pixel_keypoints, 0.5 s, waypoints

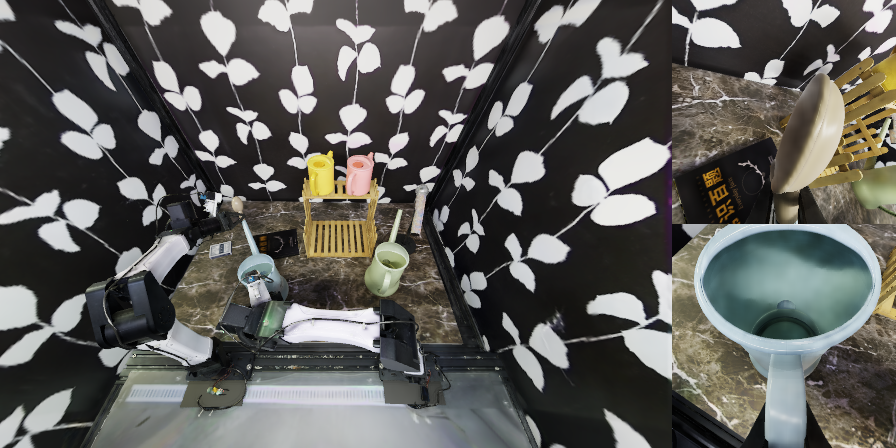R -218 233 618, -33 -4 94, 89 -34 30, 18. L -366 -26 766, 62 -31 72, 72 -14 -68, 15. Camera 799, 1 -64 -77

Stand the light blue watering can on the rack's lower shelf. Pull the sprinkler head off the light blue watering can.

R430640495427615500433610491 L367493491401475501399476486
